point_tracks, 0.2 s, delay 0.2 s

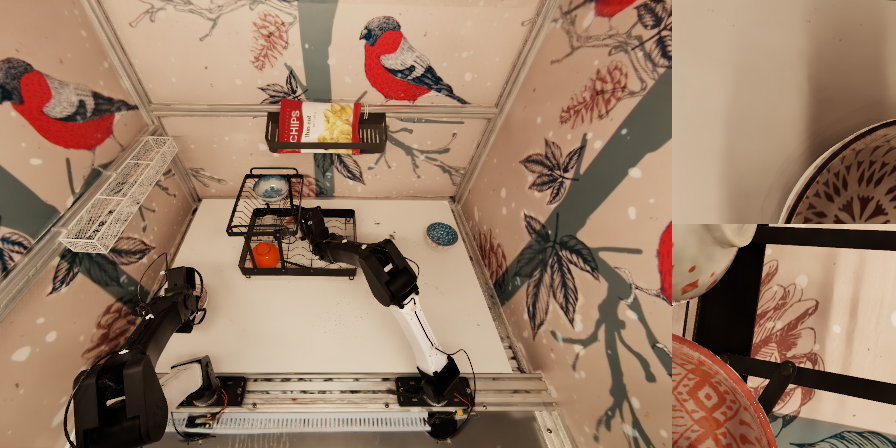R -138 -32 999, -45 -45 77, -12 -82 -56, 45. L -463 281 823, -48 41 78, 1 -88 47, 7. Camera 861, 1 -65 -76
0: (310.8, 230.9, 0.908)
1: (299.9, 222.6, 1.018)
2: (296.4, 207.7, 0.981)
10: (183.6, 311.1, 0.729)
11: (183.1, 312.9, 0.829)
12: (180.8, 322.1, 0.817)

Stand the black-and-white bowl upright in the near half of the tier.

0: (312.7, 232.9, 0.898)
1: (301.5, 224.8, 1.009)
2: (297.8, 209.5, 0.972)
10: (182.9, 309.7, 0.724)
11: (182.2, 312.7, 0.823)
12: (180.4, 319.6, 0.813)
